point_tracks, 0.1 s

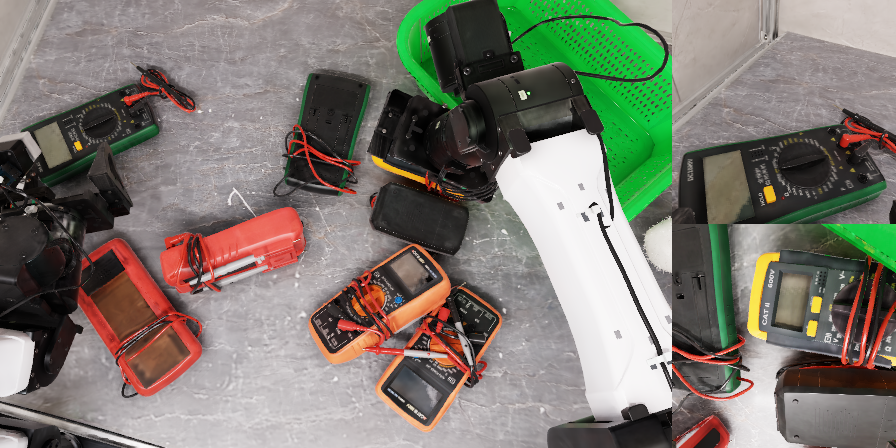R 94 -76 666, -21 3 98, 91 37 18, 88. L -327 -75 710, -13 -84 53, 98 -18 -4, 88. Camera 750, 0 -29 -96
0: (463.3, 138.3, 0.548)
1: (376.0, 137.9, 0.656)
2: (459.8, 175.3, 0.676)
10: (55.1, 246.8, 0.647)
11: (110.0, 153.5, 0.708)
12: (23.9, 170.1, 0.712)

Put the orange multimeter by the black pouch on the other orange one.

0: (449.3, 164.1, 0.524)
1: (372.5, 161.3, 0.639)
2: (453.7, 216.9, 0.644)
10: (55.1, 246.8, 0.647)
11: (110.0, 153.4, 0.708)
12: (23.8, 170.0, 0.712)
